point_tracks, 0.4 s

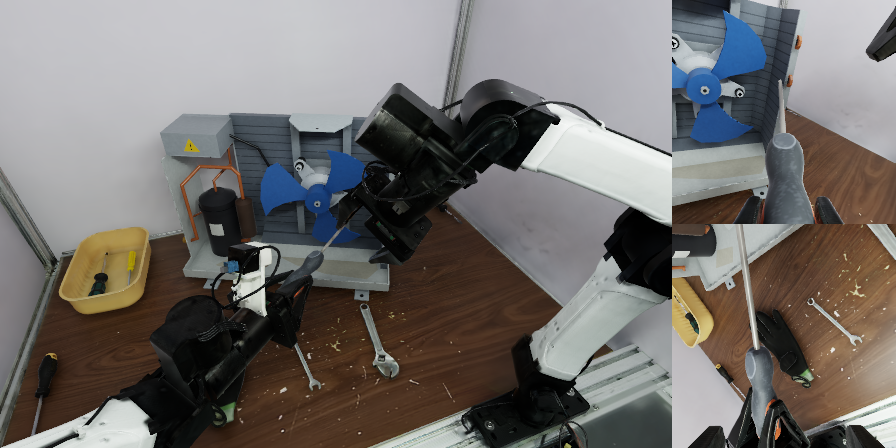R 36 22 537, -46 48 75, 70 72 -2, 61. L -60 89 566, 53 -52 67, 83 15 -54, 29. Camera 657, 0 -80 -59
0: (411.5, 194.7, 0.447)
1: (341.2, 218.8, 0.538)
2: (380.3, 258.9, 0.536)
10: (241.9, 338.5, 0.486)
11: (309.5, 285.7, 0.553)
12: (284.7, 278.1, 0.580)

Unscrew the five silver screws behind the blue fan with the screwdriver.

0: (399.1, 194.5, 0.439)
1: (330.5, 219.2, 0.531)
2: (370.2, 260.2, 0.528)
10: (246.2, 329.9, 0.478)
11: (309.3, 279.6, 0.554)
12: (299.0, 275.0, 0.564)
